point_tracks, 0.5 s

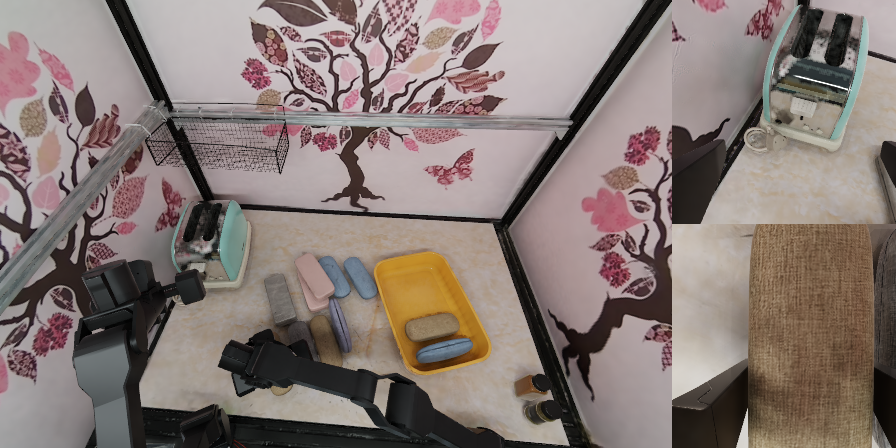R -159 371 776, -12 37 92, 91 -32 25, 56. L -373 131 634, -27 -18 95, 94 -26 22, 86. Camera 885, 0 -64 -77
0: (272.1, 368.6, 0.666)
1: (261.4, 371.3, 0.767)
2: (289.3, 358.6, 0.786)
10: (142.5, 310.4, 0.520)
11: (188.1, 277.5, 0.645)
12: (135.4, 292.6, 0.622)

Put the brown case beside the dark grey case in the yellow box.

0: (270.8, 366.6, 0.653)
1: (263.0, 368.2, 0.756)
2: (285.5, 358.1, 0.771)
10: (142.5, 310.3, 0.520)
11: (188.1, 277.5, 0.646)
12: (135.4, 292.6, 0.623)
